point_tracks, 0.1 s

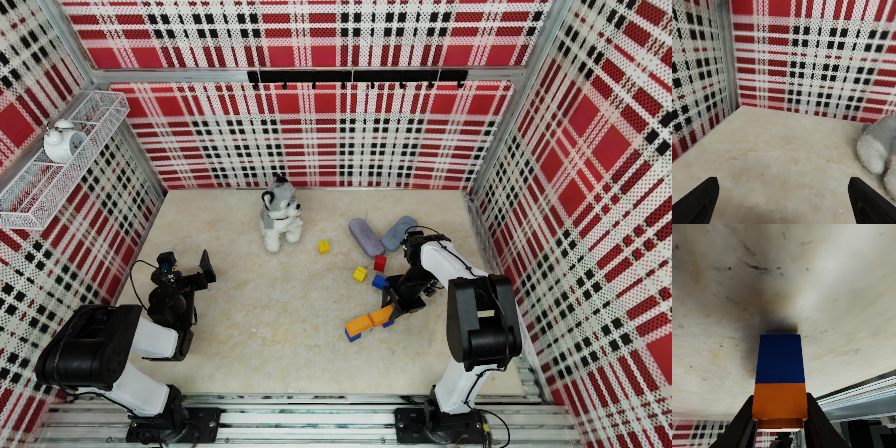R 141 231 873, -40 73 56, 44 68 -58, 30. L -401 92 890, -18 -74 64, 98 -18 6, 95. Camera 887, -1 -63 -78
0: (413.1, 282.9, 0.806)
1: (384.3, 303.6, 0.887)
2: (394.4, 319.5, 0.858)
10: (181.9, 297.6, 0.813)
11: (208.7, 254.1, 0.893)
12: (165.8, 262.2, 0.886)

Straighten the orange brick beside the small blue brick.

0: (409.6, 281.8, 0.806)
1: (384.0, 306.9, 0.879)
2: (387.9, 313.2, 0.868)
10: (181.9, 297.6, 0.813)
11: (208.7, 254.1, 0.893)
12: (165.8, 262.1, 0.886)
